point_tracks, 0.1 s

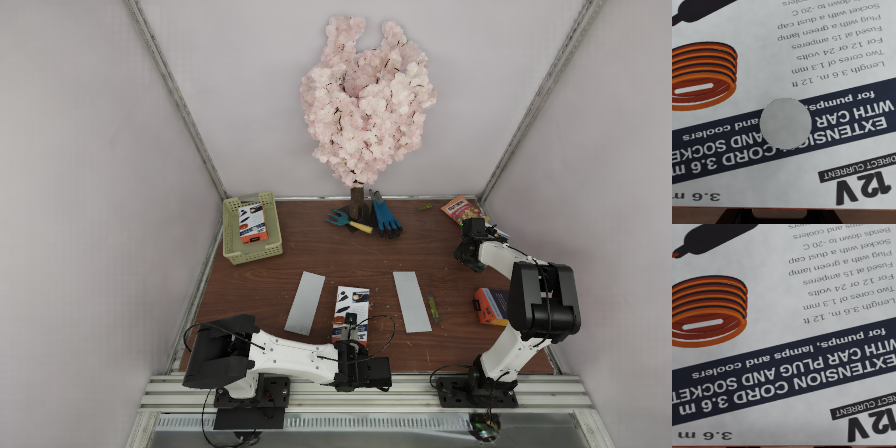R 476 127 953, 41 26 87, 69 53 -48, 39. L 35 357 775, 7 12 99, 99 10 -9, 39. Camera 887, -2 -64 -77
0: (472.3, 254.6, 0.848)
1: (463.6, 255.2, 0.967)
2: (479.2, 265.2, 0.939)
10: (346.8, 365.2, 0.656)
11: (358.5, 350.0, 0.772)
12: (338.1, 347.2, 0.777)

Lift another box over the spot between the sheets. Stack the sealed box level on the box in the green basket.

0: (470.6, 254.5, 0.840)
1: (461.3, 254.5, 0.960)
2: (476.1, 264.1, 0.935)
10: (343.8, 360.5, 0.655)
11: (355.2, 345.5, 0.771)
12: (335.7, 343.1, 0.776)
